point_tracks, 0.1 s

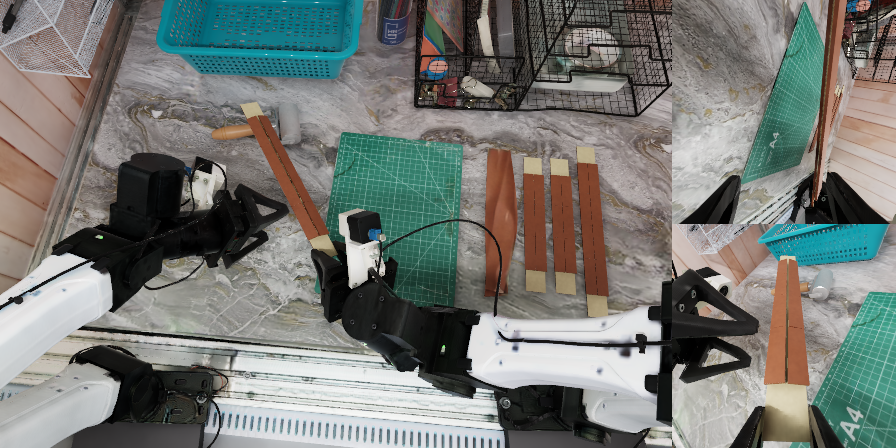R -11 40 641, -52 -54 66, 85 -28 45, 29. L -97 0 667, 74 -9 66, 52 -55 -66, 64. Camera 721, -4 -36 -93
0: (378.2, 309.4, 0.562)
1: (312.9, 258.3, 0.630)
2: (343.0, 247.6, 0.652)
10: (190.7, 232.6, 0.588)
11: (281.8, 207.4, 0.639)
12: (257.7, 238.9, 0.695)

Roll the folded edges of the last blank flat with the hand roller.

0: (390.7, 337.6, 0.565)
1: (349.5, 273.3, 0.650)
2: (362.6, 270.1, 0.655)
10: (169.0, 206.6, 0.573)
11: (267.9, 188.6, 0.613)
12: (243.0, 206.7, 0.678)
